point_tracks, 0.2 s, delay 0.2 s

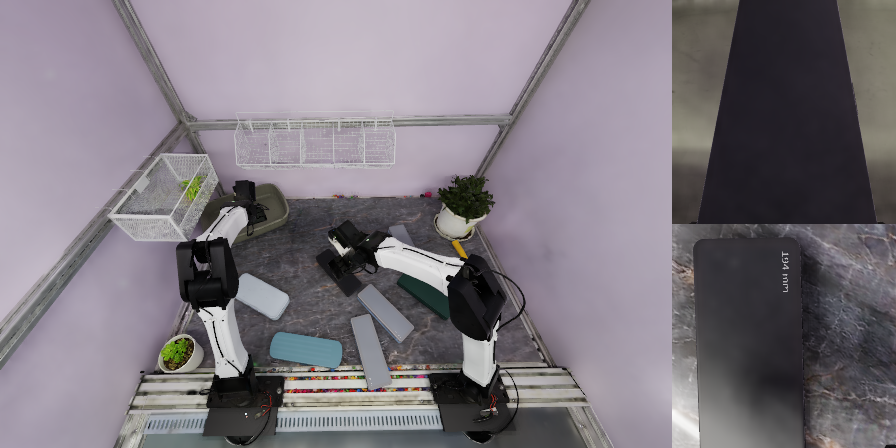R 32 138 809, -24 32 92, 80 -47 37, 89. L -341 -22 904, -33 8 94, 88 -33 34, 68. Camera 795, -1 -63 -77
0: (356.0, 257.1, 0.699)
1: (332.5, 272.2, 0.789)
2: (357.2, 255.4, 0.829)
10: (247.7, 214.9, 0.791)
11: (259.8, 214.8, 0.919)
12: (237.0, 222.1, 0.889)

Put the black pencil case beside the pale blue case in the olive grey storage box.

0: (356.0, 257.1, 0.699)
1: (332.5, 272.1, 0.789)
2: (357.2, 255.3, 0.829)
10: (244.3, 208.6, 0.800)
11: (252.1, 208.5, 0.921)
12: (240.1, 212.4, 0.907)
